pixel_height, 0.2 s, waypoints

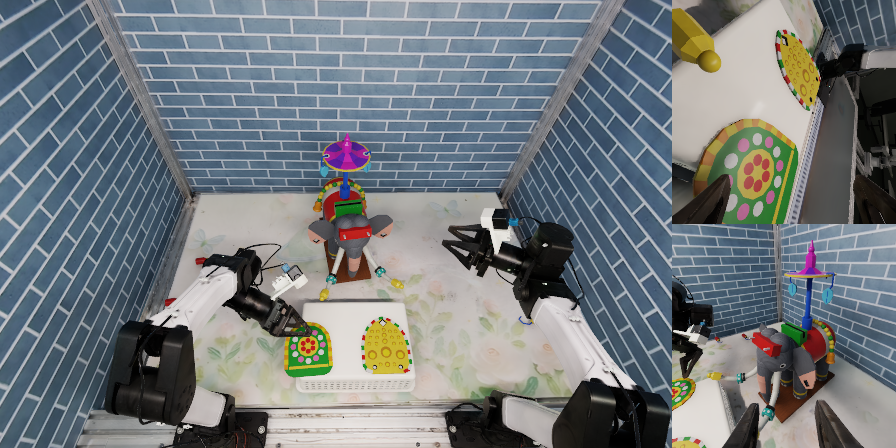R 266 581 449, -87 6 50, 50 1 87, 39. L -70 729 303, 83 51 -23, 32 -78 -54, 90. Camera 882, 1 77 64, 100 -1 0

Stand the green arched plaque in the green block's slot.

R452237301500500500501 L278327137471460492500
